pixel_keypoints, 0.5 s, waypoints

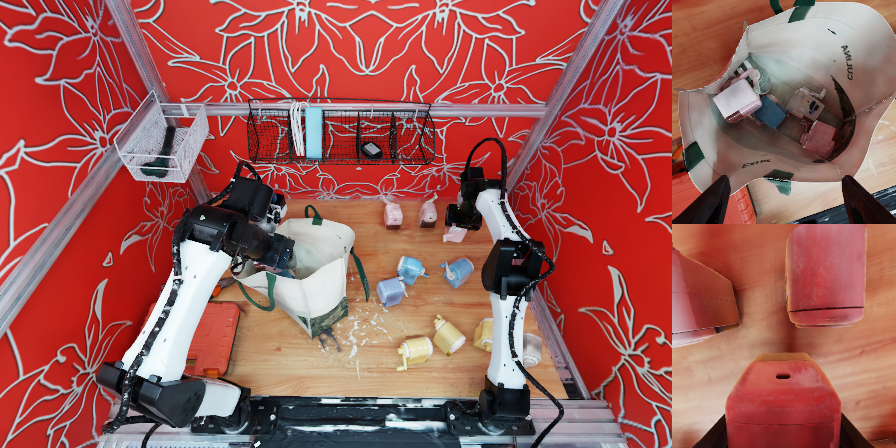R 407 8 1041, 6 41 91, 98 16 -13, 55. L -143 64 708, 15 25 95, 94 25 -22, 79. Camera 880, 0 -65 -76

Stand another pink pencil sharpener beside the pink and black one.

R630489517613511513623513518 L416525500458550499418532501
